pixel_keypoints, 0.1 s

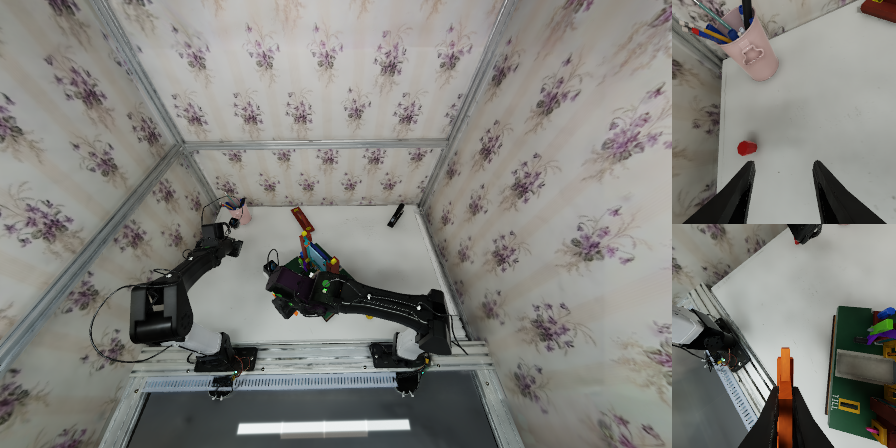R -163 222 650, -56 28 78, 61 -50 62, 9. L -445 81 928, -13 -8 99, 94 30 15, 52. Camera 883, 0 -65 -76

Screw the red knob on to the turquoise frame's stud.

R459615530442616535447610525 L384532506402532503388527506
